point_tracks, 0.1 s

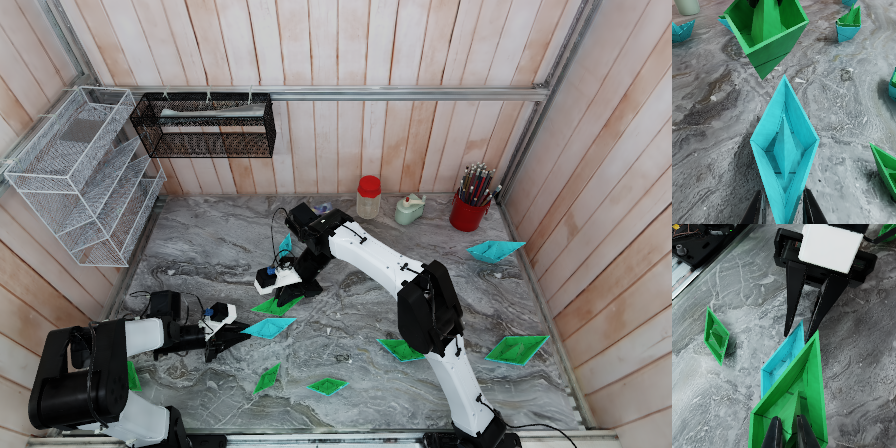R -125 173 845, -59 74 32, -55 -67 50, 11. L -216 256 885, 89 4 45, 29 72 -63, 19. Camera 901, -1 -65 -76
0: (311.0, 263.1, 0.807)
1: (283.8, 305.8, 0.837)
2: (277.3, 295.2, 0.853)
10: (190.5, 337.1, 0.831)
11: (245.7, 339.7, 0.873)
12: (243.5, 324.8, 0.897)

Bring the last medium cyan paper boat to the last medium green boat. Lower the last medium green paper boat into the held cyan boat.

0: (305.4, 270.4, 0.813)
1: (277.6, 314.0, 0.835)
2: (271.8, 304.7, 0.851)
10: (190.8, 338.1, 0.831)
11: (246.1, 339.6, 0.872)
12: (244.2, 325.9, 0.894)
